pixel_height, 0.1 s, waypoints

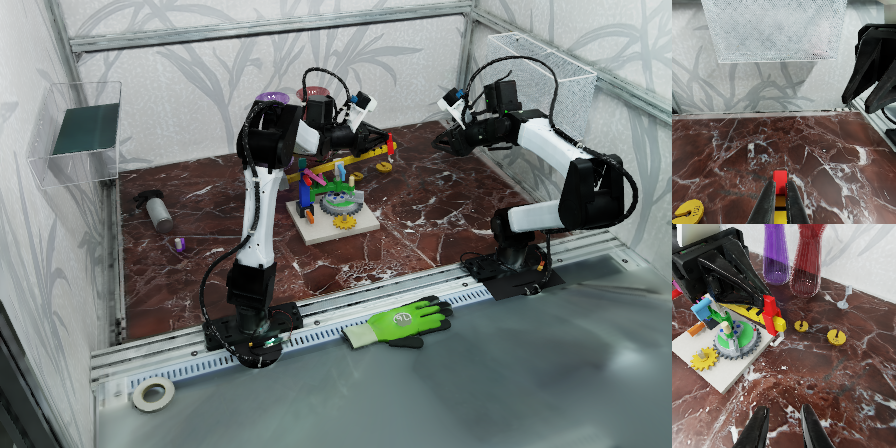R 249 640 1195, -72 47 51, 57 -1 82, 23. L 118 653 1249, 95 12 30, 30 2 -96, 8. Camera 861, 0 60 80, 100 0 0

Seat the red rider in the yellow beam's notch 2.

R439142220499500500501 L378137209502501497492
